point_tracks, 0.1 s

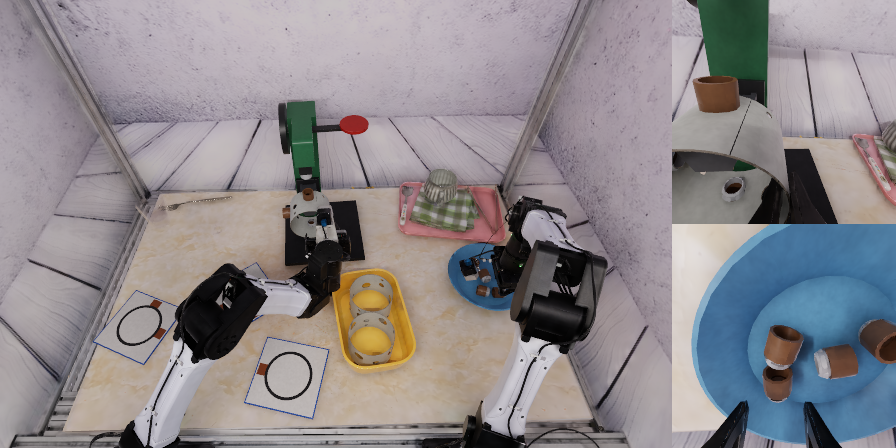R 406 146 939, 4 65 76, 3 -76 65, 39. L -15 -8 968, 2 -76 65, 100 -5 -8, 4. Camera 875, -2 -65 -76
0: (517.2, 254.7, 0.848)
1: (504.8, 294.3, 0.919)
2: (498.8, 273.6, 0.958)
10: (328.5, 259.6, 0.890)
11: (334.6, 220.4, 0.967)
12: (325.1, 220.9, 0.969)

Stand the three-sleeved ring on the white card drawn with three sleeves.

0: (517.1, 254.7, 0.848)
1: (504.8, 294.4, 0.919)
2: (498.7, 273.4, 0.958)
10: (328.1, 253.9, 0.870)
11: (333.1, 212.9, 0.943)
12: (325.1, 213.6, 0.945)
